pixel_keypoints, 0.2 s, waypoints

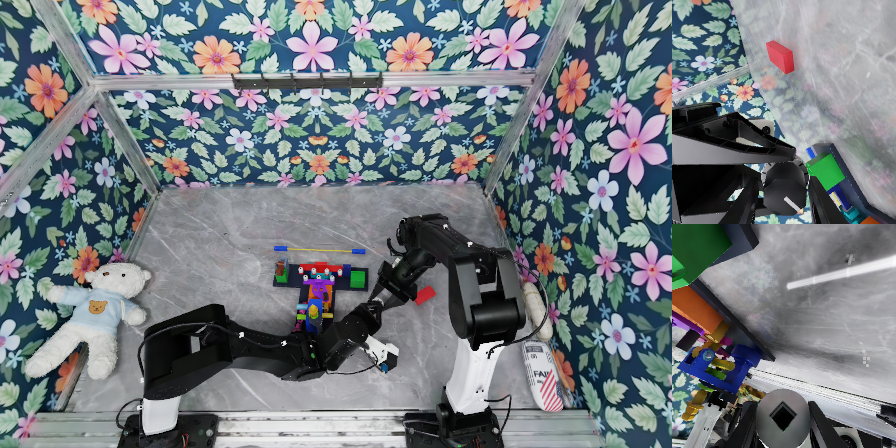R 102 192 860, -56 73 39, 80 61 1, 35. L 91 206 845, 57 -33 75, -48 61 63, 36. Camera 883, -1 -62 -78

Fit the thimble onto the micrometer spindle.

R572567499535609500548625500 L510672501533633494542622508
